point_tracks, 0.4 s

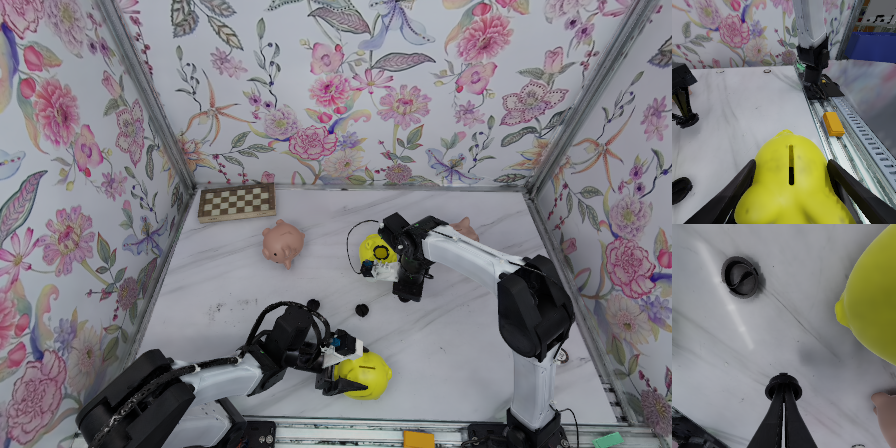R 173 176 914, 2 64 77, 28 -74 61, 1. L 54 304 771, 94 28 20, -9 76 -64, 73. Camera 884, -1 -64 -77
0: (412.2, 268.1, 0.822)
1: (404.5, 297.8, 0.908)
2: (405.9, 290.7, 0.921)
10: (307.5, 356.3, 0.746)
11: (360.8, 391.3, 0.741)
12: (362.7, 346.4, 0.800)

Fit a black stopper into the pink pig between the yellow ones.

0: (412.2, 268.1, 0.822)
1: (404.5, 297.7, 0.908)
2: (405.8, 290.8, 0.920)
10: (296.0, 346.3, 0.722)
11: (352.9, 369.2, 0.729)
12: (352.3, 345.2, 0.768)
